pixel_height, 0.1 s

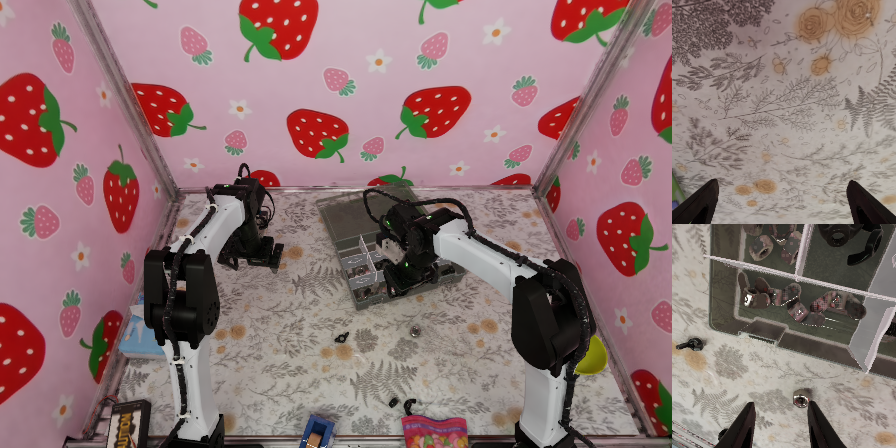R 128 794 455, -20 98 1, 86 17 48, 40. L -212 798 525, 0 100 0, 99 0 -12, 96. Camera 900, -2 77 64, 100 2 0

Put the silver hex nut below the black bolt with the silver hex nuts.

R417316077509494486511 L256267102500500500500
